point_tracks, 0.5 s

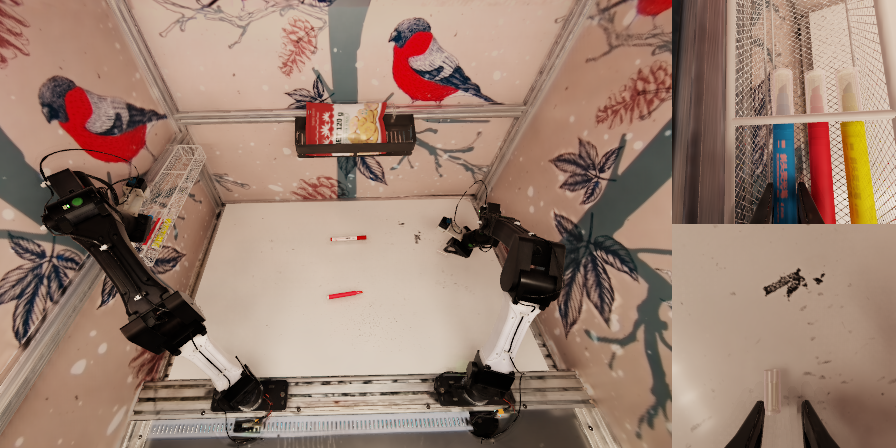R 417 86 1008, -38 30 88, 57 -67 48, 28. L -500 14 695, -22 13 97, 96 19 19, 14. Camera 881, -1 -64 -77
0: (475.3, 238.9, 0.903)
1: (446.1, 251.7, 0.997)
2: (450.9, 242.6, 1.019)
10: (113.7, 223.3, 0.579)
11: (147.7, 230.8, 0.699)
12: (133.0, 228.4, 0.692)

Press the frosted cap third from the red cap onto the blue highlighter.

0: (475.2, 238.9, 0.903)
1: (446.0, 251.7, 0.997)
2: (450.9, 242.5, 1.019)
10: (125.5, 213.1, 0.611)
11: (151.7, 220.1, 0.728)
12: (143.4, 218.7, 0.724)
